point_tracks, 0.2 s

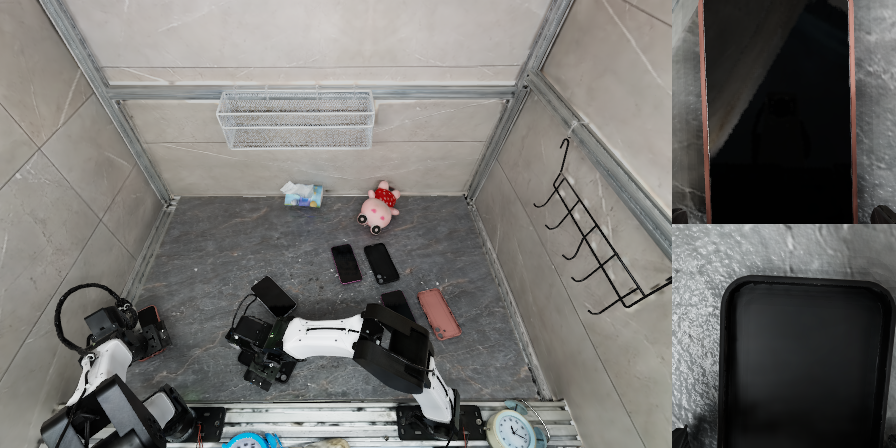R -180 356 833, -31 51 80, 37 -71 60, 91. L -505 322 852, -22 30 93, 86 -39 32, 91. Camera 888, 0 -64 -77
0: (273.9, 351.4, 0.736)
1: (256.1, 381.5, 0.800)
2: (277.2, 340.5, 0.866)
10: (130.0, 347.3, 0.741)
11: (168.8, 334.0, 0.870)
12: (125.1, 355.3, 0.834)

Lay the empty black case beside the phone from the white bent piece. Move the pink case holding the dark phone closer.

0: (274.7, 350.9, 0.739)
1: (256.7, 380.5, 0.803)
2: (278.5, 339.8, 0.869)
10: (132.3, 349.6, 0.744)
11: (170.2, 336.6, 0.874)
12: (126.6, 358.4, 0.836)
